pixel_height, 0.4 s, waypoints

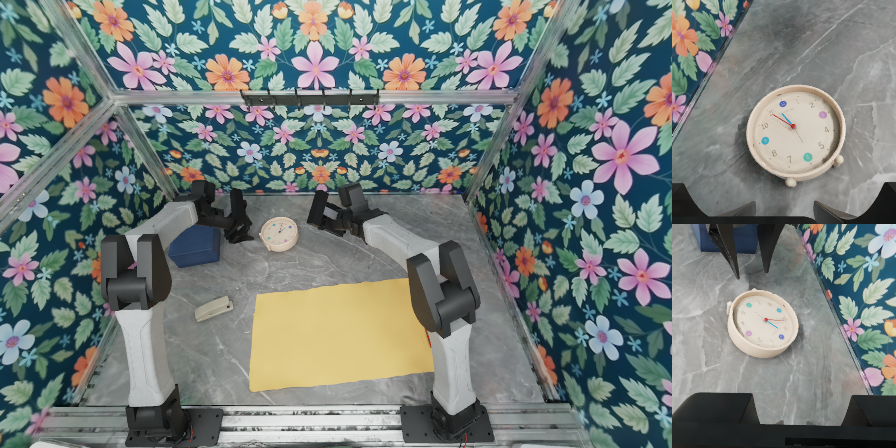R -27 694 556, -66 58 48, 26 -42 87, 21. L -287 750 573, 70 64 31, 24 19 -95, 53. Camera 806, 0 78 63, 100 0 0

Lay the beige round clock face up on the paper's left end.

R313217102517470502494 L252235041499508498501
